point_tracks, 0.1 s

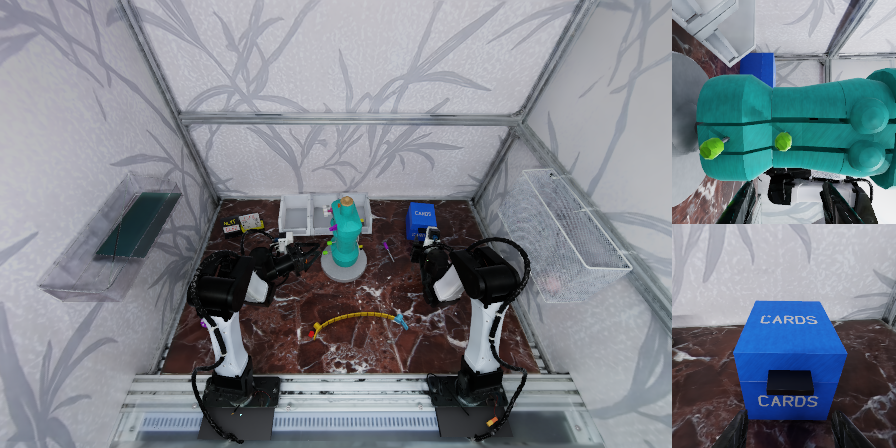R 322 56 998, 11 -67 74, 99 9 -7, 51. L -64 87 891, 87 -37 33, 1 -64 -77, 39. Camera 887, 1 -63 -77
0: (428.9, 264.8, 0.910)
1: (414.4, 238.4, 1.001)
2: (434.2, 240.2, 0.996)
10: (281.8, 266.2, 0.851)
11: (315.9, 245.4, 0.868)
12: (316.6, 255.6, 0.913)

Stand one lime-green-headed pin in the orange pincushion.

0: (428.9, 264.8, 0.910)
1: (414.3, 238.4, 1.001)
2: (434.3, 240.2, 0.996)
10: (284.8, 264.2, 0.857)
11: (318.2, 243.1, 0.875)
12: (318.9, 253.2, 0.919)
